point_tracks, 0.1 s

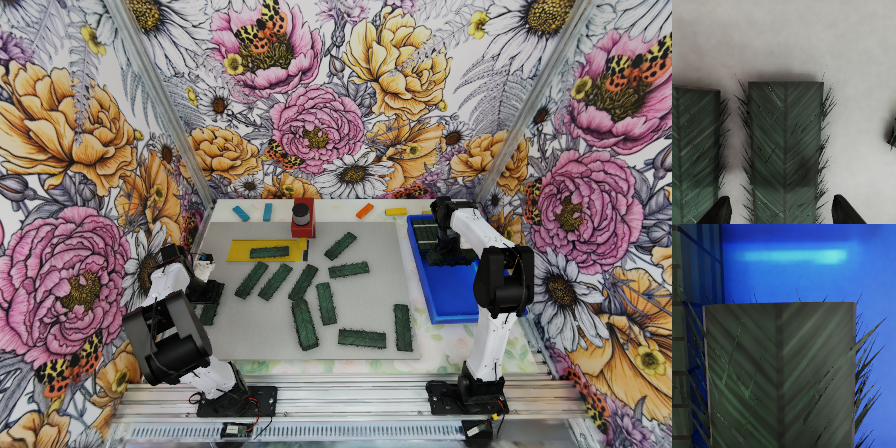R 385 115 948, 34 59 73, 3 77 -64, 38. L -398 231 883, -1 48 88, 100 3 0, 58. Camera 885, 0 -65 -76
0: (449.5, 238.3, 0.860)
1: (448.7, 251.1, 0.967)
2: (453.8, 265.9, 0.929)
10: (191.2, 287.2, 0.778)
11: (220.5, 298.6, 0.883)
12: (195.6, 297.9, 0.883)

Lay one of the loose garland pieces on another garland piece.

0: (445.2, 245.5, 0.894)
1: (445.1, 257.5, 0.998)
2: (448.8, 269.3, 0.969)
10: (194.2, 291.2, 0.793)
11: (222.7, 301.9, 0.898)
12: (198.3, 301.3, 0.898)
